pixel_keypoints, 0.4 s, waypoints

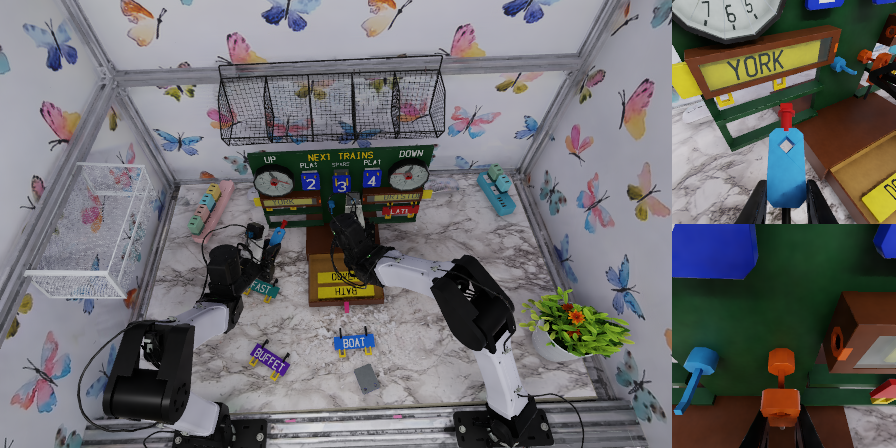R 45 -17 1007, -1 -52 85, 100 -5 -2, 19. L -161 54 947, 42 -51 75, 90 35 -26, 25. Camera 945, -2 -57 -82

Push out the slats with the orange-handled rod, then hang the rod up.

R519522514512485511521485512 L408575500442536502431528498
